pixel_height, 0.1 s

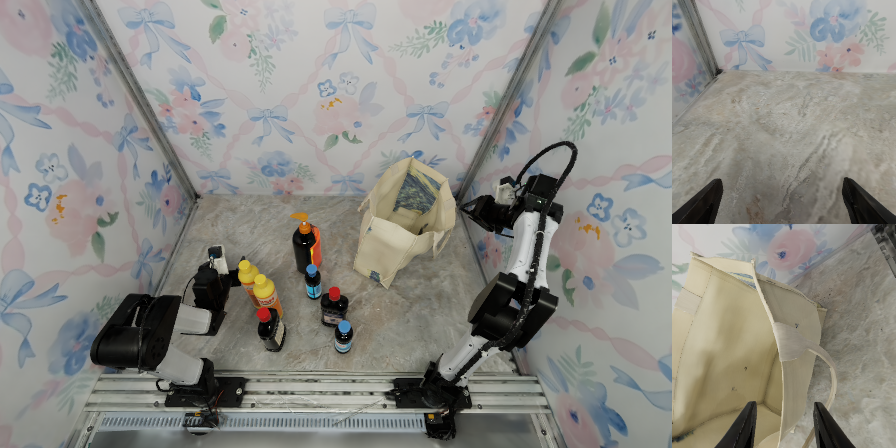R 393 611 546, -35 64 69, 78 60 -17, 39. L -349 795 489, -9 29 95, 100 2 9, 92. Camera 889, 1 78 63, 100 -1 0

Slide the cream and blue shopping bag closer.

R469214272500499501501 L228261094
